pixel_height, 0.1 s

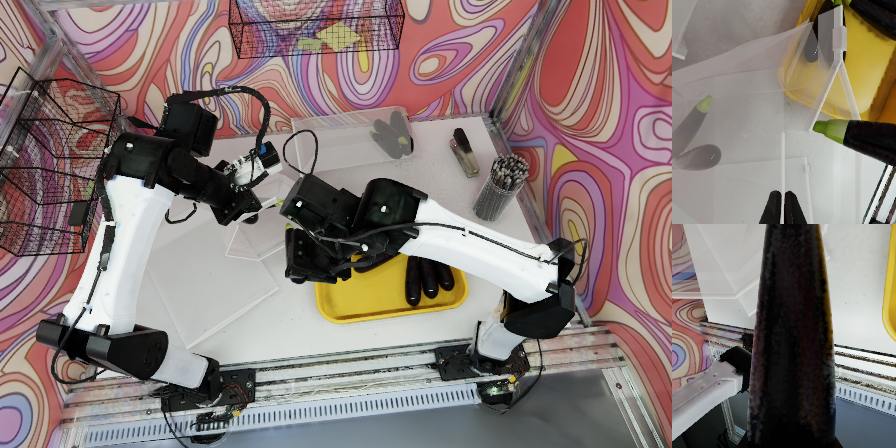R -79 581 240, -53 84 -2, 85 53 0, 32. L -168 566 372, 42 87 24, 51 -1 -86, 1. Camera 865, -2 86 50, 100 3 0

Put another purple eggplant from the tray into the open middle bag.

R287258289502495513488 L255206300500500500499
